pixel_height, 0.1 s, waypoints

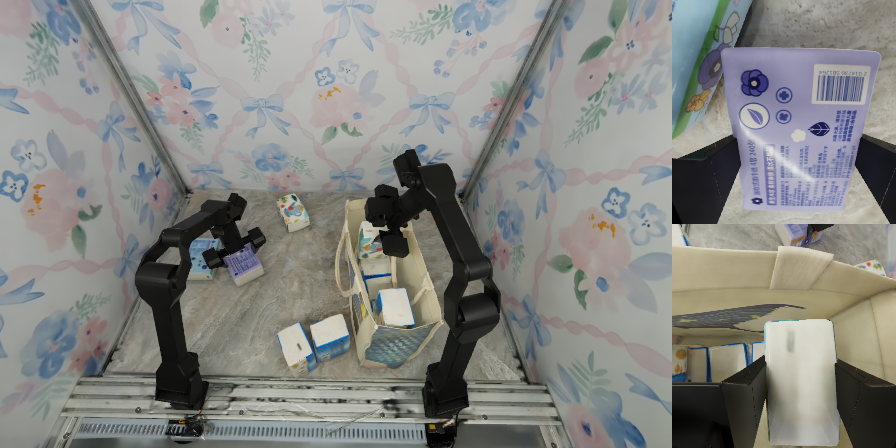R 108 601 466, -45 89 13, -5 -17 98, 40. L -307 826 523, -1 100 1, 83 0 56, 81. Camera 867, 1 77 63, 100 -1 0

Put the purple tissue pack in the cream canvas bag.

R374233265500500500520 L241261038498499501459
